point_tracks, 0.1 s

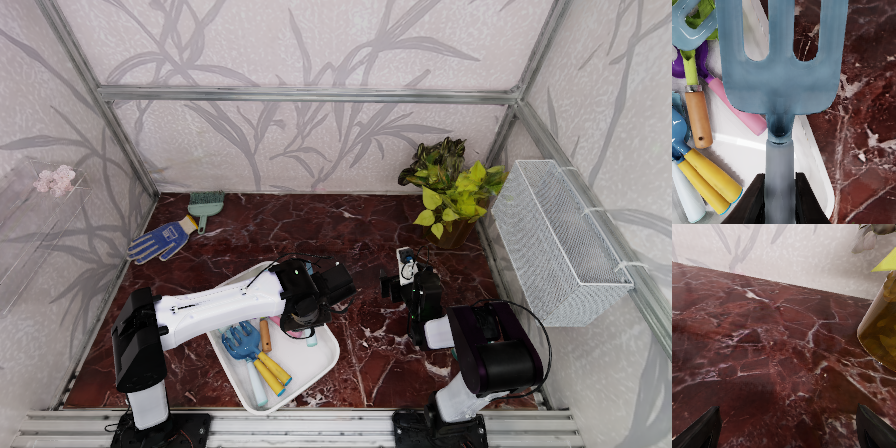R 176 125 945, -16 -48 86, 97 -22 6, 94. L -67 218 798, -3 40 92, 98 -18 11, 21. Camera 884, 1 -64 -77
0: (415.3, 298.1, 0.842)
1: (379.8, 274.0, 0.942)
2: (419.4, 264.6, 0.949)
10: (304.9, 308.2, 0.688)
11: (316.0, 315.4, 0.801)
12: (298.9, 319.1, 0.796)

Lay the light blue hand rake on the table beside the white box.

0: (415.3, 298.0, 0.842)
1: (379.8, 273.9, 0.942)
2: (419.4, 264.5, 0.949)
10: (333.1, 297.4, 0.713)
11: (337.6, 309.9, 0.821)
12: (329.3, 310.6, 0.820)
